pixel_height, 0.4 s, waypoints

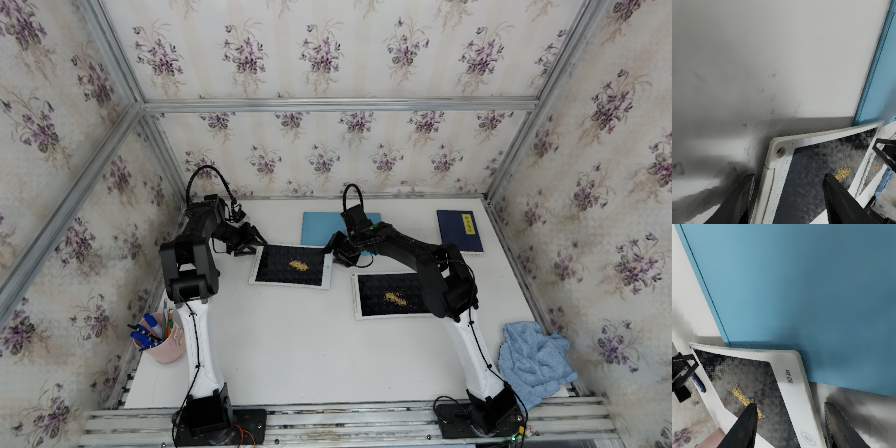R -5 856 594, -57 79 23, 73 62 -29, 45. L -239 855 624, 62 77 16, 75 -64 16, 46. Camera 882, 1 76 65, 100 -2 0

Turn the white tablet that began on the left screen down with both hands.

R322253031513493510492 L264248022506507494492
